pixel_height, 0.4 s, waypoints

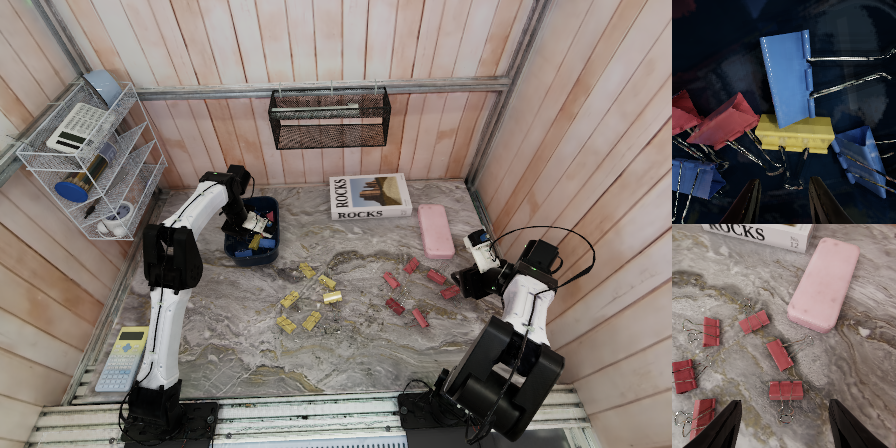R 315 722 434, -28 71 65, 93 2 38, 62. L -296 814 637, 3 99 12, -29 12 -95, 33. Camera 857, -1 77 64, 100 2 0

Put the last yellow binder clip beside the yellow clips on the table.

R466272135500500500499 L247238026497500501499
